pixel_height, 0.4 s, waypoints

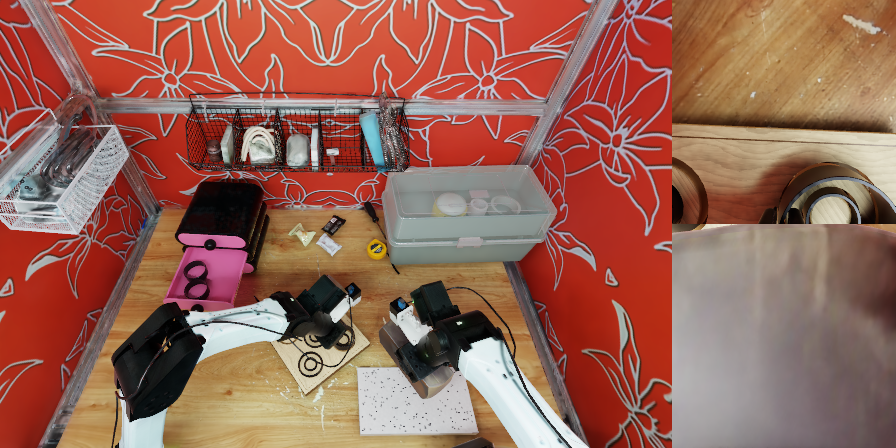R 167 753 277, -12 97 20, 85 0 52, 65. L -4 830 382, 37 88 30, 64 0 -77, 4. Camera 877, 0 75 66, 100 1 0

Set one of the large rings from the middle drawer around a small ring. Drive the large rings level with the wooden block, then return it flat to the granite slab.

R416358123500500500459 L336328041500500500496
